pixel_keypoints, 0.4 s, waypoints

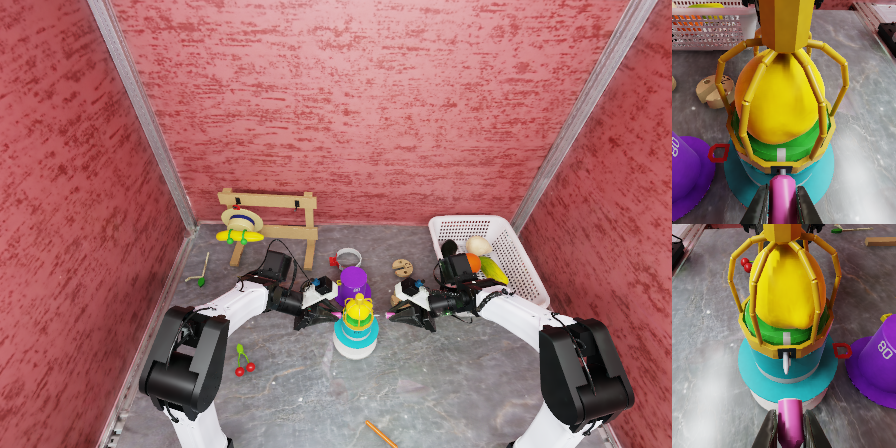R 145 224 832, -88 31 35, 3 -72 70, 13. L -7 225 834, 88 34 32, -1 70 -72, 14. Camera 888, 2 -69 -72

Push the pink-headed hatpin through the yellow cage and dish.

R606619500559640506558630495 L455615497498640507498629494
